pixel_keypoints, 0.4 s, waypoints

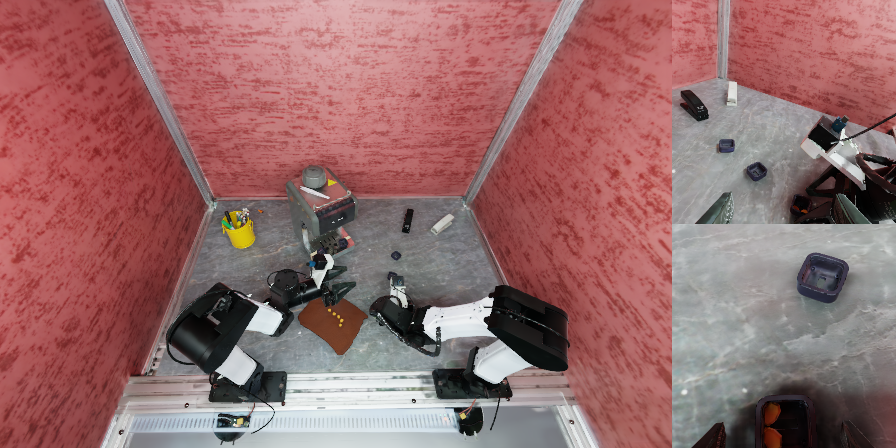R 175 262 890, -2 -9 100, 100 -2 2, 57. L 32 153 782, 92 -27 28, 38 58 -72, 53. Camera 870, 1 -64 -77

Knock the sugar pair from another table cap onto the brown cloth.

R562644503540621503565620504 L472600500517595496505564504
